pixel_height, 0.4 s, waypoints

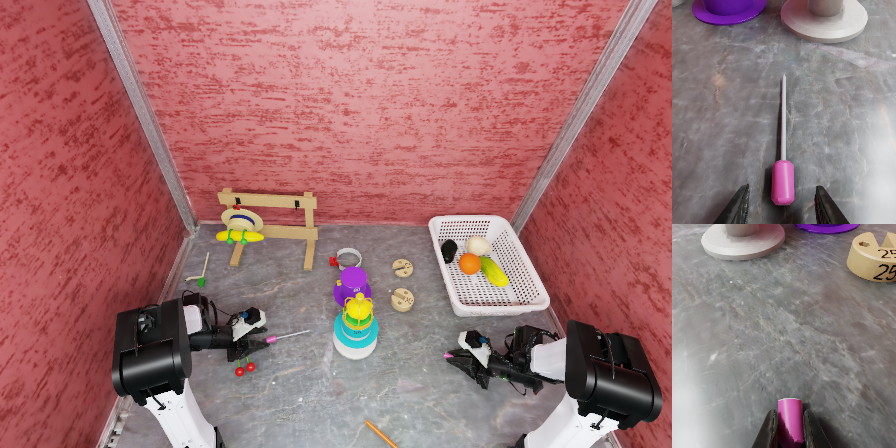R 320 875 361, -79 47 39, 45 0 89, 13. L -181 857 403, 80 54 25, 29 1 -96, 36. Camera 888, 1 72 69, 100 -2 0

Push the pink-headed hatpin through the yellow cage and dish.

R453357013500500500489 L268339015499501498500
